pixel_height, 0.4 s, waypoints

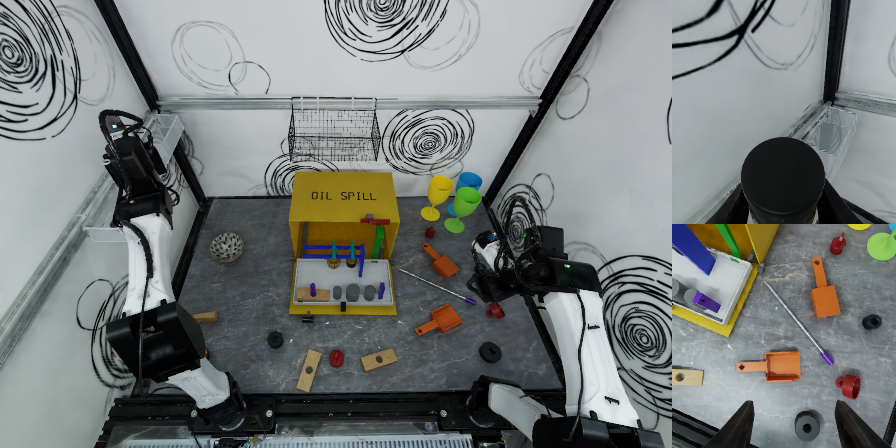R 366 664 369, -19 87 46, 92 0 39, 61. L -476 441 581, -61 7 79, 79 5 61, 45. Camera 901, 1 77 64, 100 -1 0

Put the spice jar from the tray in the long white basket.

R482284229496502499499 L121146468509497501489
